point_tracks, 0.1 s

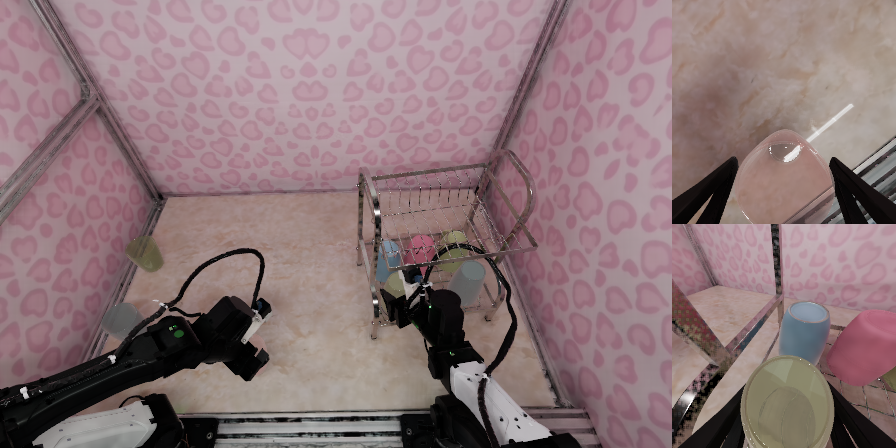R 149 157 844, -40 -43 81, 90 -34 27, 68. L -198 287 796, 27 34 90, 77 48 -41, 93. Camera 875, -2 -64 -76
0: (426.5, 319.6, 0.747)
1: (380.9, 294.6, 0.832)
2: (411.6, 280.7, 0.856)
10: (221.4, 346.5, 0.687)
11: (267.7, 363.3, 0.772)
12: (234.9, 332.6, 0.819)

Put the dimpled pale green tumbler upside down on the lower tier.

0: (425.9, 320.3, 0.752)
1: (387.7, 291.6, 0.842)
2: (404.1, 283.9, 0.854)
10: (221.0, 350.3, 0.692)
11: (267.6, 366.7, 0.776)
12: (235.3, 335.8, 0.824)
